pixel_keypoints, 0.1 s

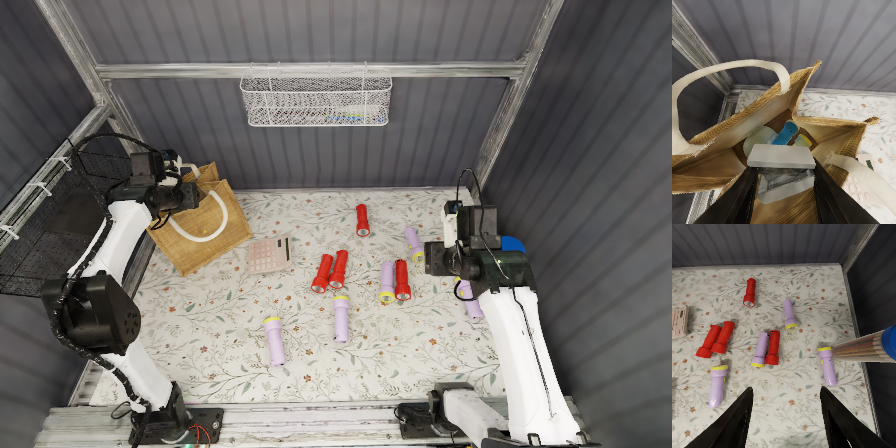R 239 70 725, 0 1 100, 100 -2 0, 62. L -411 -78 897, -3 -12 99, 100 -7 2, 50. Camera 872, -1 -64 -77

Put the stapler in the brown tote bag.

R627555500587547500625546500 L326450477352441477340441477
